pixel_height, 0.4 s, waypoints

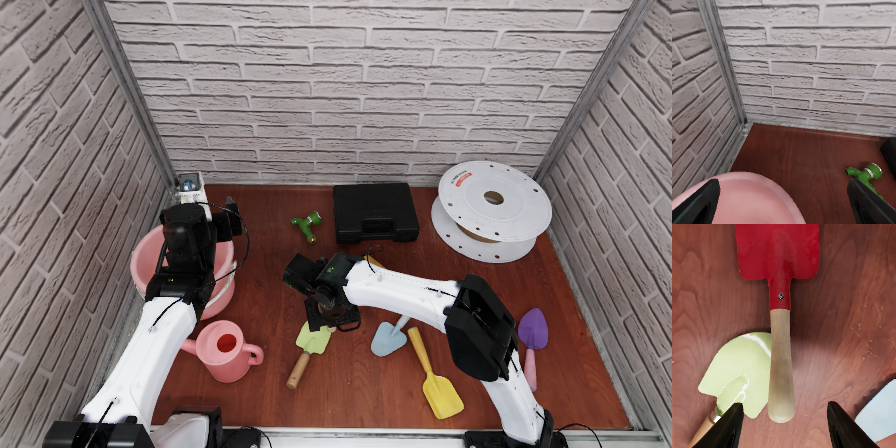R 5 814 380, -1 98 18, 97 -3 22, 57. L -256 583 517, -18 24 95, 98 2 18, 89. Camera 885, 1 78 63, 100 -2 0

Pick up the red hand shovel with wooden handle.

R329321033502499503499
